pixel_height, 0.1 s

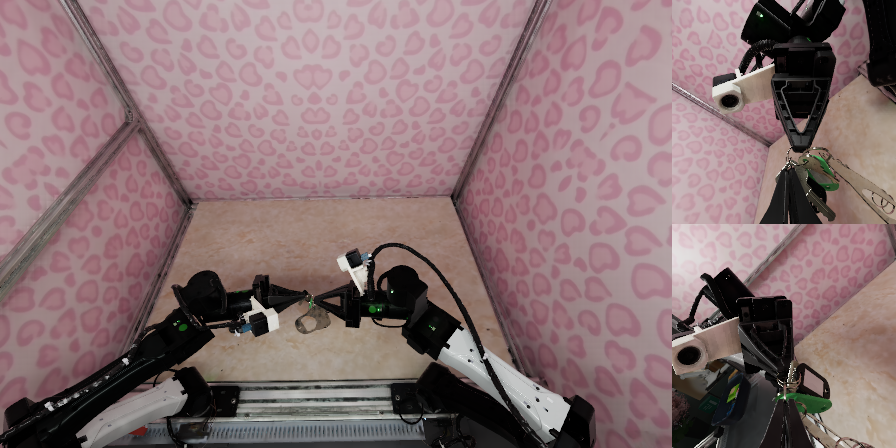R -40 577 261, -99 11 12, 16 66 73, 1. L -87 573 270, 99 4 17, 8 76 -65, 2. Camera 885, -1 77 64, 100 1 0

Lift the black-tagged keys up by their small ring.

R321307302493493504499 L298301309492507498498
